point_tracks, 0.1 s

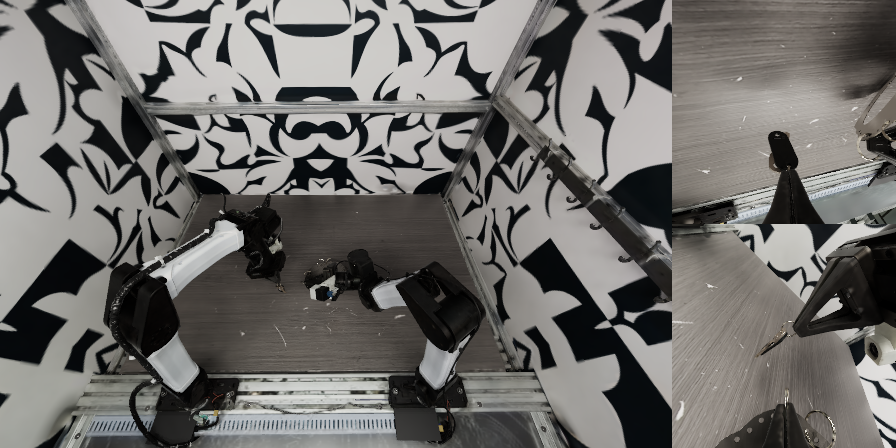R -84 180 752, -97 9 24, -11 -99 -8, 2. L -179 169 736, 23 72 66, 97 -15 -18, 2. Camera 802, 1 -63 -78
0: (346.7, 280.7, 0.724)
1: (309.4, 285.4, 0.753)
2: (308.5, 278.5, 0.751)
10: (259.7, 254.6, 0.656)
11: (280.4, 279.1, 0.734)
12: (273.8, 279.9, 0.737)

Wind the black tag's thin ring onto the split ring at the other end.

0: (341.2, 282.0, 0.724)
1: (302.4, 286.5, 0.739)
2: (301.3, 281.5, 0.729)
10: (272.3, 249.4, 0.666)
11: (286.4, 281.0, 0.725)
12: (279.9, 281.7, 0.727)
